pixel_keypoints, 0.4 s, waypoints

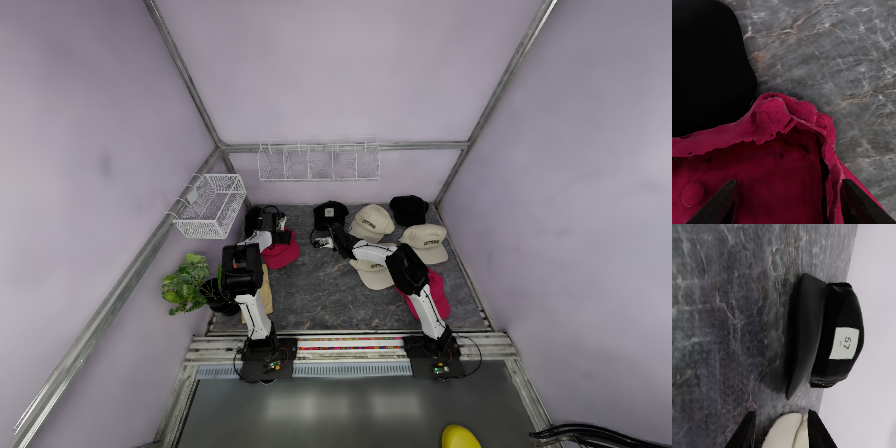R -8 60 999, -23 -21 95, -13 -96 -24, 36. L -272 65 1014, 6 7 100, 99 14 -6, 64. Camera 872, 0 -63 -77

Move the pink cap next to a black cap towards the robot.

R504528500 L444522503454525504450524500
